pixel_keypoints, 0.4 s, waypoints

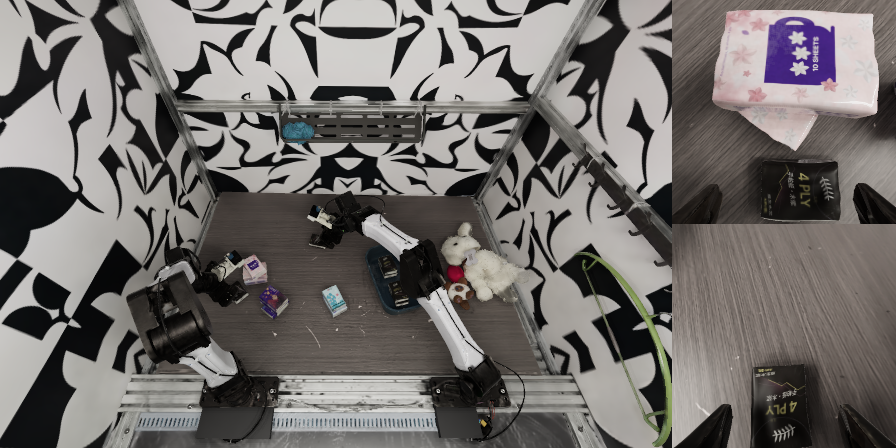R -55 39 1051, -68 29 68, 29 -74 61, 71. L -332 192 920, 38 20 90, 69 58 -42, 86. Camera 897, 1 -62 -78

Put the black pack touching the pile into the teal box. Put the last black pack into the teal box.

R506510535479540528488509534 L373599532411618522393583530
